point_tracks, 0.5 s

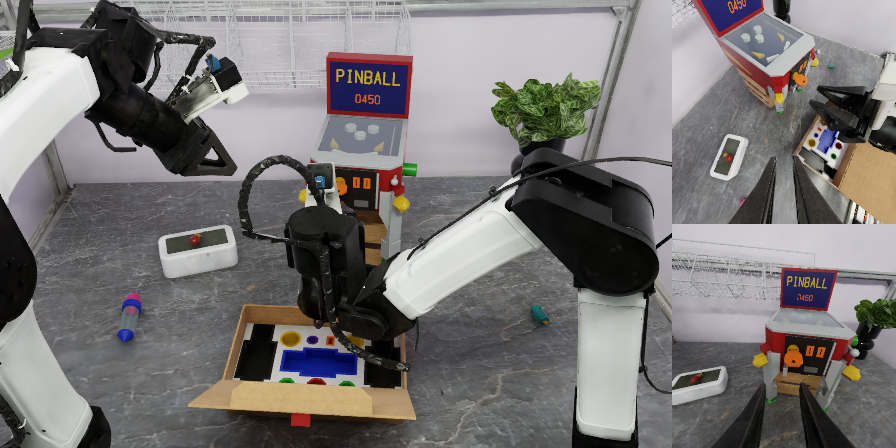R -12 -19 813, 2 -56 83, 100 -3 -5, 36. L -151 -81 772, 61 36 70, 51 50 -70, 15. Camera 678, 0 -81 -58
0: (324.3, 263.4, 0.714)
1: (308.2, 211.4, 0.815)
2: (347.4, 210.2, 0.812)
10: (148.1, 120.0, 0.687)
11: (228.3, 169.6, 0.759)
12: (218.6, 158.5, 0.784)

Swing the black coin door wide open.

0: (319.3, 252.1, 0.728)
1: (314.4, 199.0, 0.828)
2: (353.3, 202.3, 0.821)
10: (148.1, 120.0, 0.687)
11: (228.4, 169.7, 0.759)
12: (218.6, 158.5, 0.784)
